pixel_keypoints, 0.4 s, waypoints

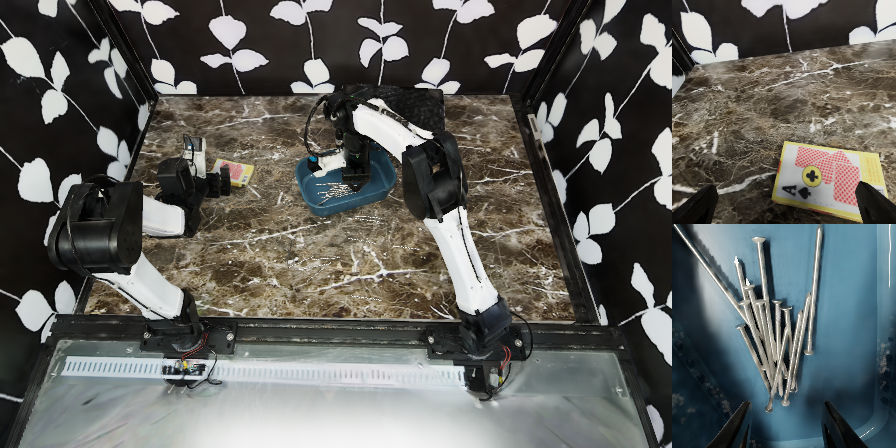R 49 -113 992, 3 51 86, -5 -86 51, 44. L -325 -143 968, 0 -60 80, 99 9 7, 95. Camera 842, -2 -50 -87

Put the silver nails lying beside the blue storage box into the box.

R536373399521440420522380421 L358453500395419500349412500
